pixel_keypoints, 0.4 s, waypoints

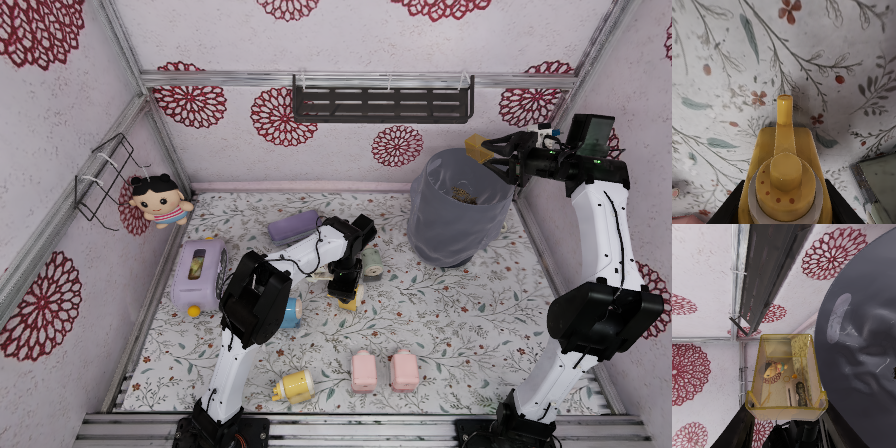R 341 -156 774, -68 -30 67, 34 68 65, 47. L 30 179 922, 9 65 75, 26 -74 62, 47. Camera 879, 0 -65 -76

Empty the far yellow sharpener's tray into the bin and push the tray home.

R704422487640401486651407487 L508565509513590505508617512
